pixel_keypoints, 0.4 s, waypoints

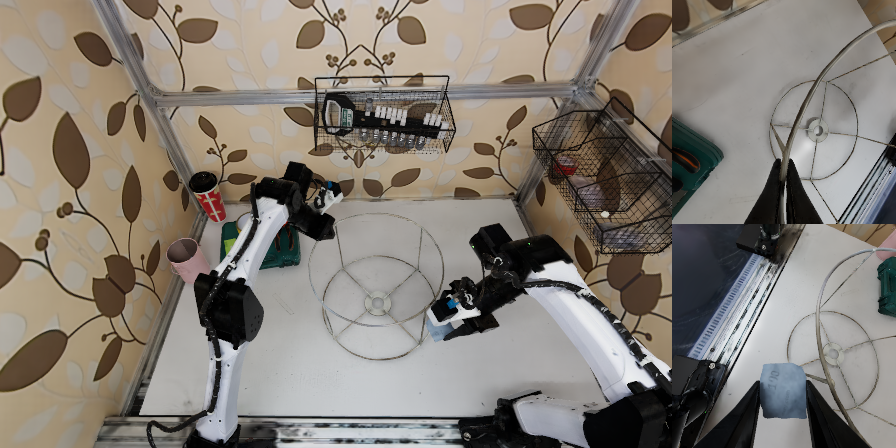R 217 206 684, -57 64 52, -37 -76 54, 43. L -16 27 881, 53 39 76, 70 30 -64, 4. Camera 879, -4 -66 -75

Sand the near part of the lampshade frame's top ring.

R655593478610649497605635463 L466488500496517503492514497
